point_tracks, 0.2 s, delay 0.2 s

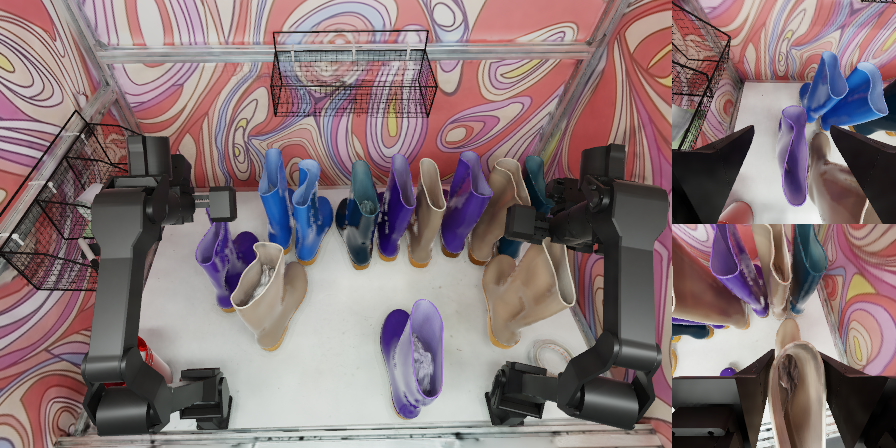R 399 27 721, 7 21 97, 98 18 -11, 37. L -269 -37 721, -1 -8 100, 100 -4 1, 86. Camera 874, -1 -64 -77
0: (578.5, 224.8, 0.604)
1: (528.4, 235.2, 0.724)
2: (559.0, 240.6, 0.718)
10: (169.2, 207.4, 0.602)
11: (223.6, 203.9, 0.722)
12: (168.2, 205.9, 0.720)

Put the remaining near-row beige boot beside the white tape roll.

0: (599.2, 236.1, 0.629)
1: (558.3, 246.0, 0.747)
2: (568.9, 248.6, 0.744)
10: (169.2, 207.3, 0.601)
11: (223.5, 203.9, 0.722)
12: (168.3, 205.9, 0.720)
